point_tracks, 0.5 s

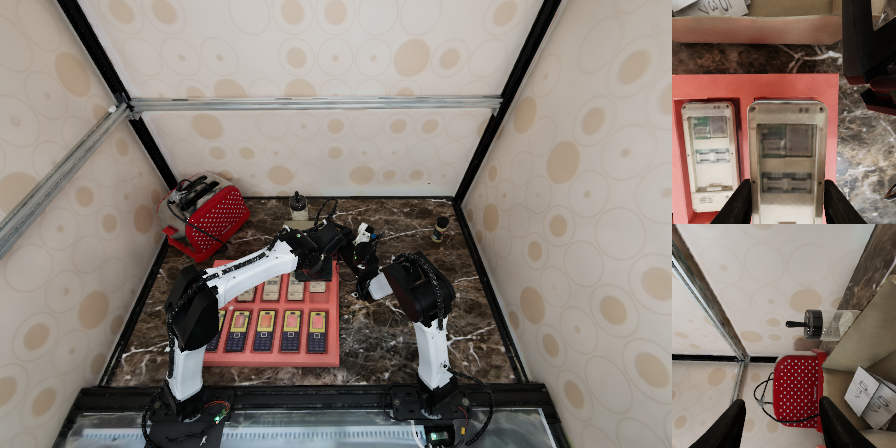R -16 19 944, -54 -67 51, -1 61 79, 56. L -54 151 878, 7 37 93, 100 -3 -6, 48. Camera 885, 0 -64 -77
0: (352.4, 256.8, 0.883)
1: (331.1, 222.5, 0.914)
2: (331.3, 236.6, 0.974)
10: (312.1, 264.7, 0.767)
11: (329.2, 274.1, 0.876)
12: (306.6, 274.5, 0.880)

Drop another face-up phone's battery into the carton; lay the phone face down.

0: (352.6, 257.8, 0.888)
1: (331.7, 224.1, 0.925)
2: (331.9, 238.7, 0.983)
10: (317.7, 270.7, 0.790)
11: (329.6, 279.5, 0.902)
12: (311.1, 279.6, 0.902)
